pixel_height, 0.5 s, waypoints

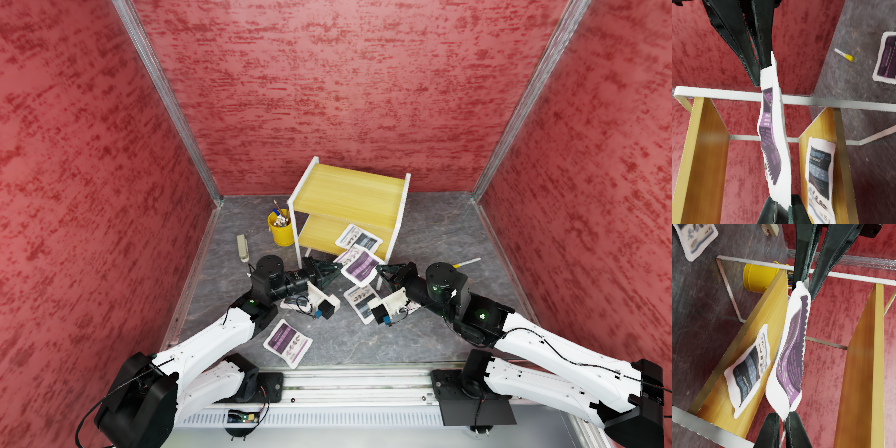R 110 605 347, -67 33 67, -31 -94 15, 3. L 1 621 362, 91 10 40, -5 99 -13, 5. Camera 863, -1 77 64, 100 1 0

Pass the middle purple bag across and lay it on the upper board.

R381269262503500500497 L339267246501500500495
